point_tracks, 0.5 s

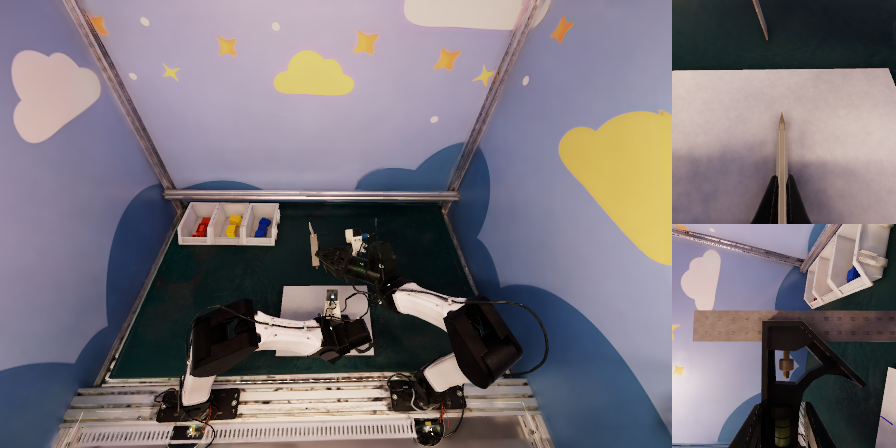R -42 93 807, -91 -25 32, 14 55 82, 28. L -12 290 886, -2 -12 99, 100 0 2, 7. Camera 891, 3 -67 -74
0: (360.9, 269.1, 0.769)
1: (319.8, 252.7, 0.787)
2: (322.8, 260.3, 0.827)
10: (332.4, 336.0, 0.767)
11: (336.5, 316.3, 0.886)
12: (327.9, 316.3, 0.886)

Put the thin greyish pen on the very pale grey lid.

0: (362.4, 267.2, 0.741)
1: (322.5, 246.5, 0.763)
2: (322.9, 249.8, 0.780)
10: (332.4, 337.4, 0.773)
11: (334.7, 317.1, 0.892)
12: (328.3, 317.1, 0.892)
